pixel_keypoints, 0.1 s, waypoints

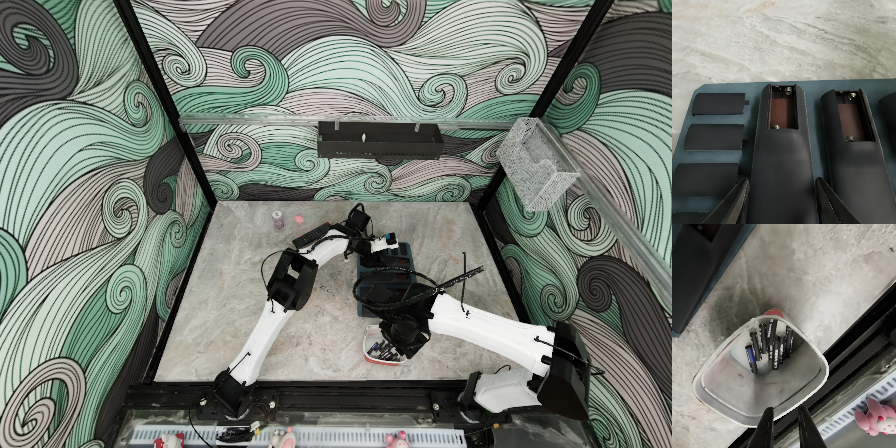R 160 312 751, 2 63 77, 64 59 -50, 19. L 170 126 1029, 75 44 50, -4 77 -63, 45. Camera 901, 2 -64 -77

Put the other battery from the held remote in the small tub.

R570654499556670497565685502 L524535503547565508546546502
